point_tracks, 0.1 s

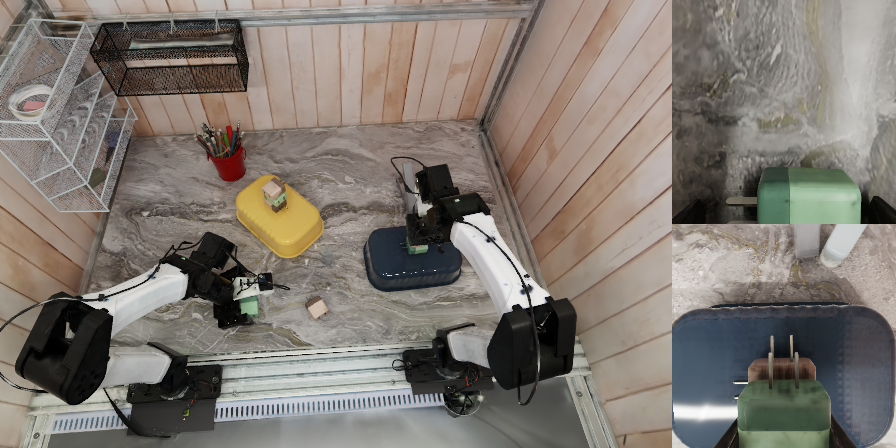R 200 21 929, -2 17 99, 99 -10 4, 42. L -215 193 976, 39 43 81, 17 83 -52, 92. Camera 948, -1 -52 -85
0: (436.3, 224.4, 0.811)
1: (409.4, 234.3, 0.928)
2: (435.7, 231.6, 0.930)
10: (216.0, 288.9, 0.878)
11: (248.7, 325.9, 0.946)
12: (246.0, 282.6, 1.005)

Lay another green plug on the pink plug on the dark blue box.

0: (436.3, 223.8, 0.809)
1: (417.6, 232.4, 0.927)
2: (426.1, 231.5, 0.928)
10: (216.0, 288.9, 0.878)
11: (248.7, 326.0, 0.946)
12: (246.0, 282.4, 1.005)
